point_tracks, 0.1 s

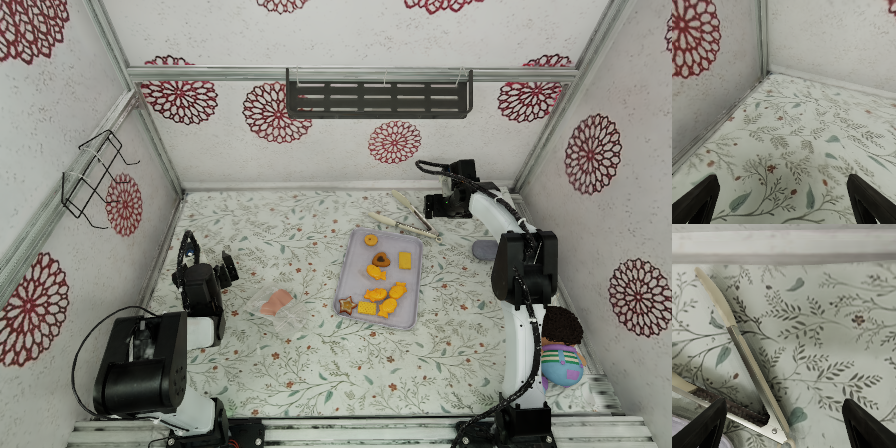R 314 -41 1083, -8 12 99, 100 0 8, 86. L -334 97 919, -34 -50 80, 93 -31 20, 93. Camera 877, 0 -65 -76
0: (456.7, 203.3, 0.965)
1: (423.1, 210.4, 1.079)
2: (457.2, 210.5, 1.088)
10: (207.7, 292.4, 0.823)
11: (227.1, 254.7, 0.930)
12: (182.8, 269.4, 0.907)

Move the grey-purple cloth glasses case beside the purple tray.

0: (465.6, 208.2, 0.947)
1: (439.0, 210.7, 1.074)
2: (474.2, 222.6, 1.055)
